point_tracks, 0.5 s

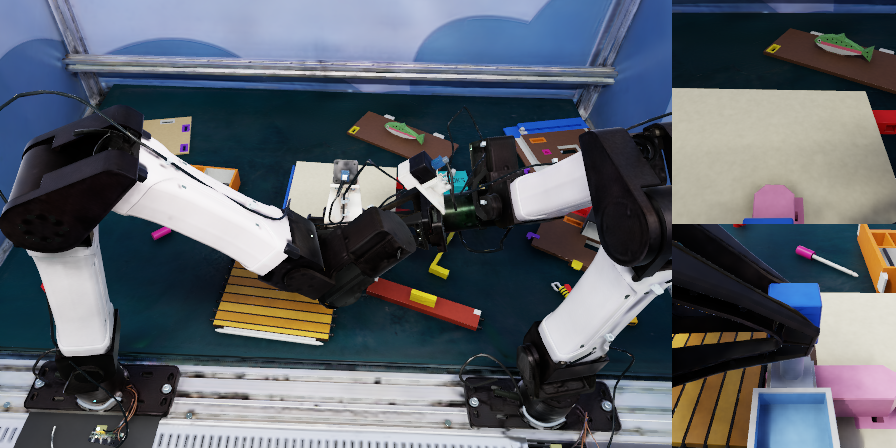R 79 -4 788, -96 14 26, 8 -73 68, 34. L 17 -23 767, 8 -52 85, 100 6 -5, 16. Camera 686, 0 -68 -74
0: (464.0, 210.9, 0.757)
1: (385.8, 234.4, 0.770)
2: (386.3, 209.6, 0.807)
10: (341.5, 253.8, 0.665)
11: (358.5, 209.9, 0.766)
12: (335.1, 208.6, 0.768)

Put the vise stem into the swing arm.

0: (464.2, 210.8, 0.757)
1: (386.0, 238.0, 0.766)
2: (386.7, 207.1, 0.812)
10: (340.6, 255.1, 0.666)
11: (352.9, 211.5, 0.768)
12: (339.9, 210.7, 0.769)
